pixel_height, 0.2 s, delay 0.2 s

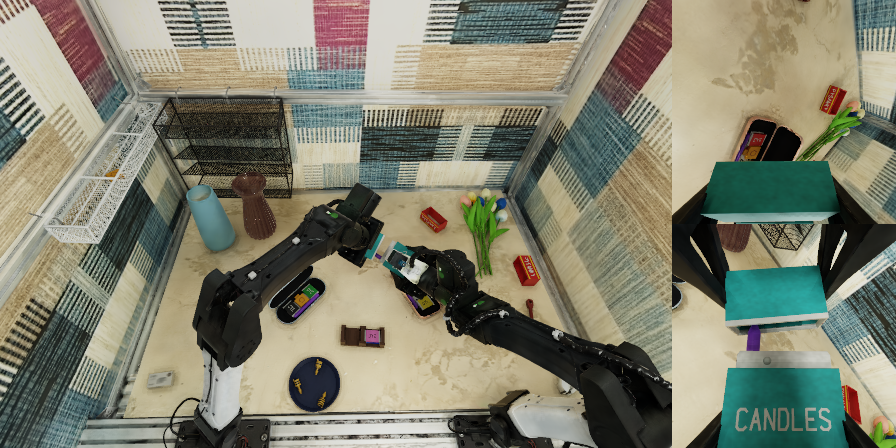R 160 712 460, -47 42 78, 55 -56 63, 70. L 77 688 501, 37 82 43, 46 -56 69, 69. Camera 875, -1 77 63, 100 1 0

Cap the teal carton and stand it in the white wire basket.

R402261162500500500494 L372245187500502499494
